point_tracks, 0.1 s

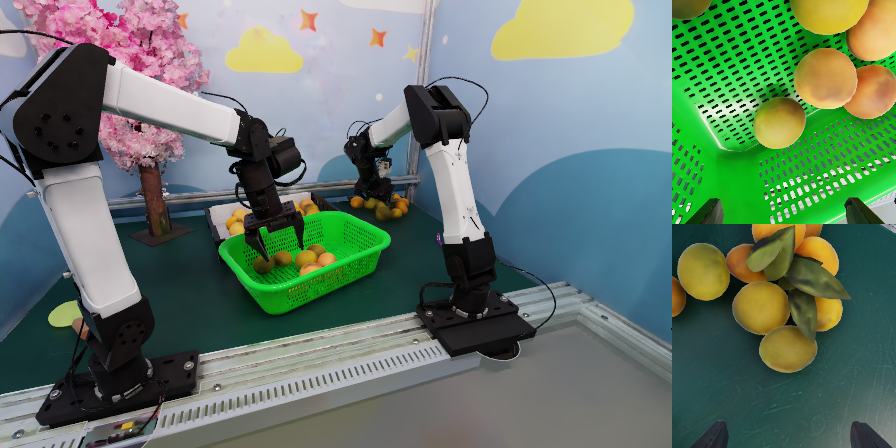R 138 -80 1008, 30 52 80, 83 27 -49, 67. L -109 54 633, 24 87 44, 94 -31 11, 71. Camera 432, 0 -91 -40
0: (369.8, 176.7, 0.912)
1: (365.9, 197.1, 1.030)
2: (389.5, 203.2, 0.987)
10: (263.9, 197.8, 0.580)
11: (304.3, 243.0, 0.638)
12: (262.5, 257.1, 0.628)

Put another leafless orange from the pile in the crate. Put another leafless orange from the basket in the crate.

0: (369.7, 176.6, 0.913)
1: (365.8, 197.1, 1.030)
2: (389.6, 203.2, 0.986)
10: (263.2, 198.5, 0.579)
11: (303.2, 244.5, 0.636)
12: (260.8, 258.2, 0.625)
